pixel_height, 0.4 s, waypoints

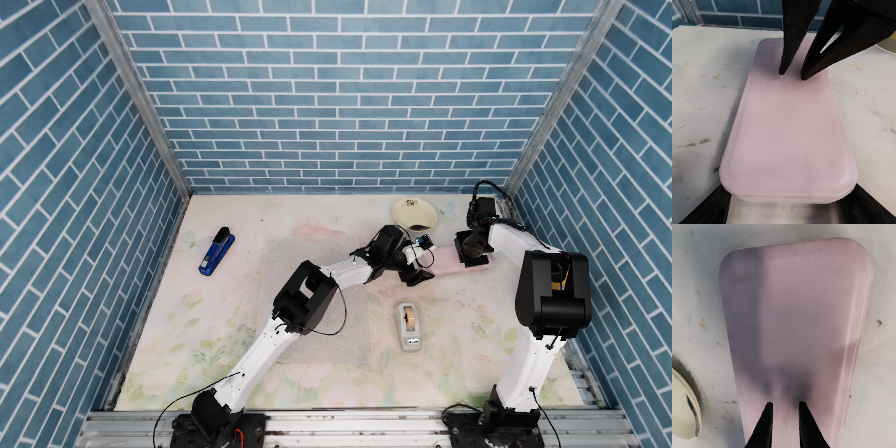R 378 840 579, 3 94 35, 16 34 -93, 17. L 274 874 568, 89 43 17, 19 -1 -98, 81. Camera 887, 0 77 64, 100 0 0

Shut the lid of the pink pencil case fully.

R461254044509498502500 L425264013500498501496
